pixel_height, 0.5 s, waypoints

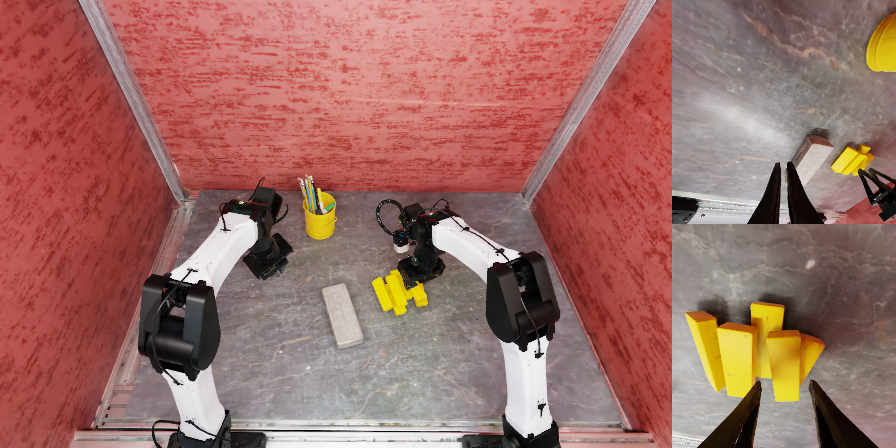R 220 839 486, 0 100 -1, 90 0 44, 46. L -133 762 471, 15 98 10, 76 -18 63, 5. Camera 888, 1 78 63, 100 -1 0

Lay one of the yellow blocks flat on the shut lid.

R416283049500500500501 L251262130501479501499
